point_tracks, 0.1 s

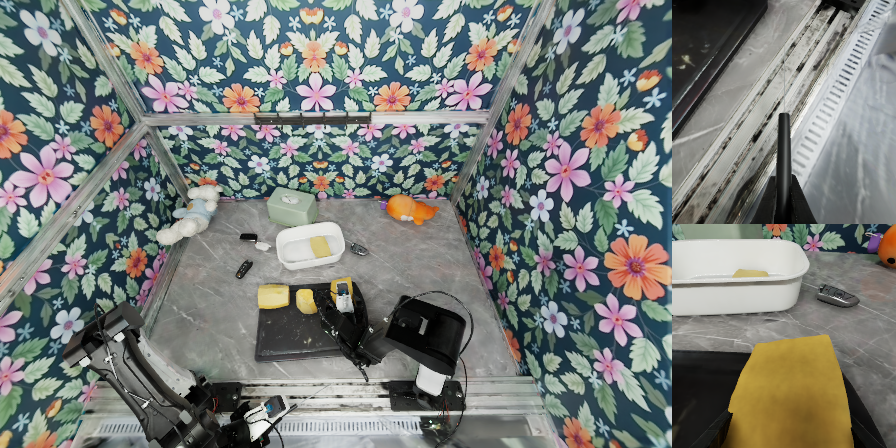R 20 240 898, -10 -45 89, 99 -11 5, 64. L -143 463 653, 58 21 78, 51 66 -55, 9. Camera 889, -1 -63 -78
0: (346.8, 325.9, 0.792)
1: (329.2, 299.0, 0.896)
2: (354.8, 295.8, 0.900)
10: (231.0, 439.6, 0.559)
11: (278.1, 425.6, 0.645)
12: (273.4, 412.6, 0.661)

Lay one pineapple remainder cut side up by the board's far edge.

0: (346.6, 327.3, 0.794)
1: (329.4, 296.9, 0.891)
2: (354.5, 295.7, 0.899)
10: (231.0, 439.6, 0.559)
11: (277.4, 423.6, 0.647)
12: (274.1, 414.5, 0.658)
